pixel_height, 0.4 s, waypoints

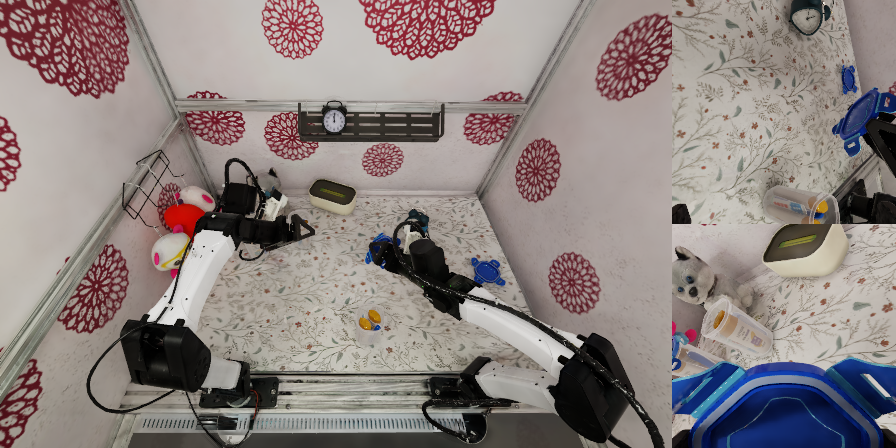R 139 660 450, -47 44 77, 77 62 12, 85. L -98 598 455, 72 61 34, 69 -68 -23, 93. Camera 879, 0 77 64, 100 0 0

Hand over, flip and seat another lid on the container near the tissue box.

R379256321574468512490 L336249321429527452501
